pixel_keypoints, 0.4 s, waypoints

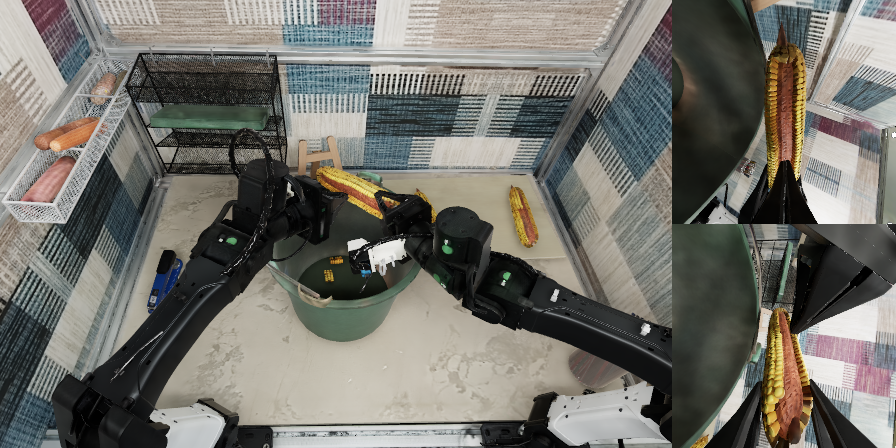R 83 -30 705, -51 -57 65, -17 -67 -72, 47. L 8 -47 715, 68 -31 66, 7 -88 -48, 0. Camera 885, 1 -62 -79

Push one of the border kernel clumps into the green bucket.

R593537500548481478547467523 L457488508510451504509467505
